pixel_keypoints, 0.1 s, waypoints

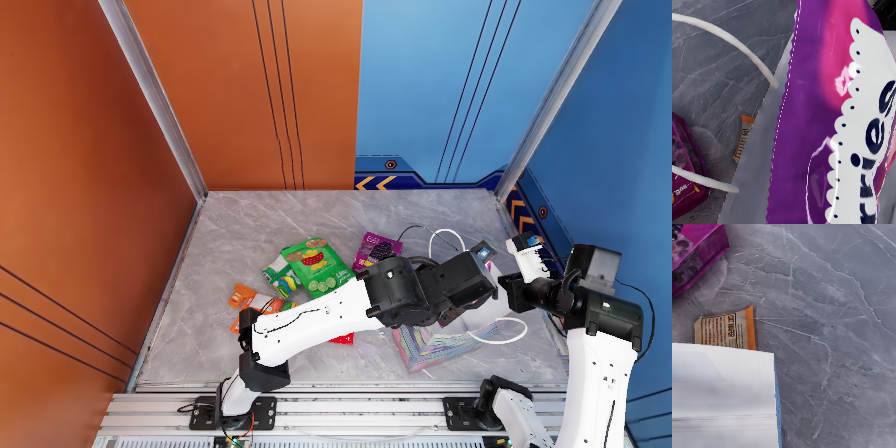R 371 126 693, -19 -5 98, 96 -22 17, 2. L 214 118 614, 49 2 87, 60 72 -35, 8. Camera 879, -1 -64 -77

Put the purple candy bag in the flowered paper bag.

R715606501664586501671583500 L604603585616603577610591572
